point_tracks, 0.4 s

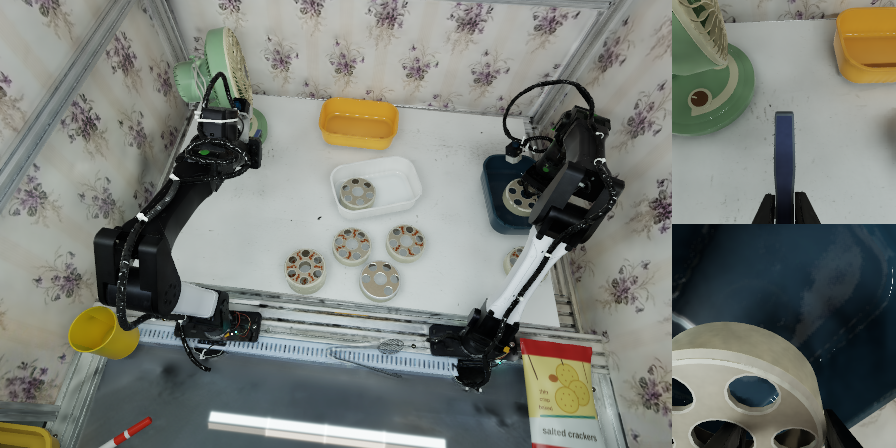R 531 -97 982, 6 45 89, 76 -60 25, 42. L -207 -191 900, 15 -34 93, 98 16 -10, 10. Camera 894, 0 -49 -87
0: (554.4, 161.1, 0.875)
1: (526.1, 194.8, 0.974)
2: (540.7, 181.5, 0.990)
10: (231.5, 154.4, 0.788)
11: (257.6, 147.5, 0.898)
12: (246.0, 145.8, 0.901)

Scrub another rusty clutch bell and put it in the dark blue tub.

0: (546.6, 174.6, 0.894)
1: (523.0, 201.7, 0.998)
2: (527.1, 197.2, 1.004)
10: (230.4, 149.6, 0.789)
11: (254.1, 141.7, 0.899)
12: (246.3, 140.6, 0.900)
